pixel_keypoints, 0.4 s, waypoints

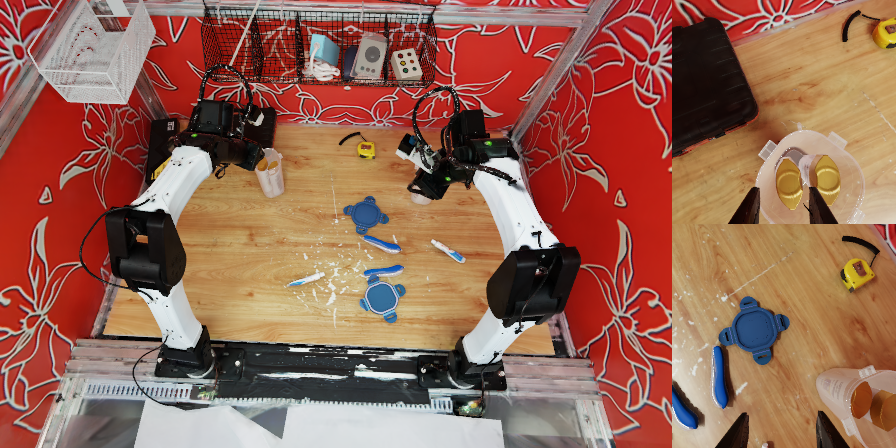R 193 -102 868, -43 9 90, 54 -77 34, 44. L -210 -185 945, 29 -13 95, 90 39 -22, 30. Camera 908, 1 -48 -88

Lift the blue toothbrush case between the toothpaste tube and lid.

R602451501568490499574461499 L393382478426391481412382479
